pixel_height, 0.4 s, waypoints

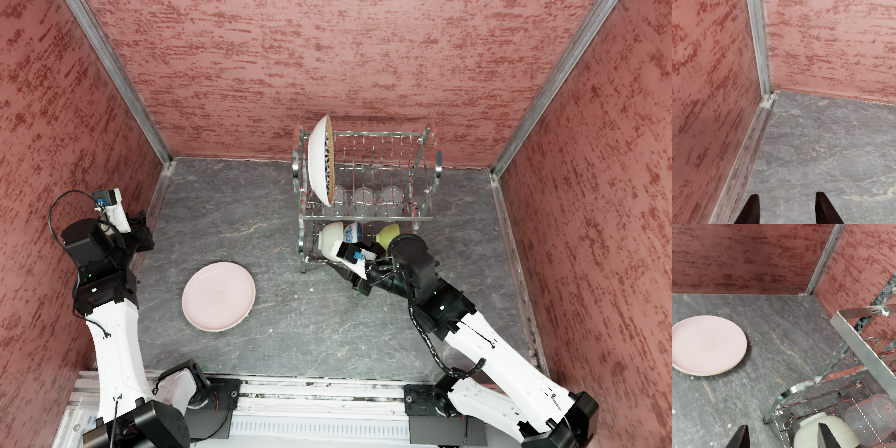R 19 680 323, -81 32 49, 40 -30 87, 36. L -435 696 421, -17 39 91, 98 0 18, 30. Camera 991, 2 86 51, 100 -3 0

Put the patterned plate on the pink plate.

R361221393477533539505 L134217295500500500499
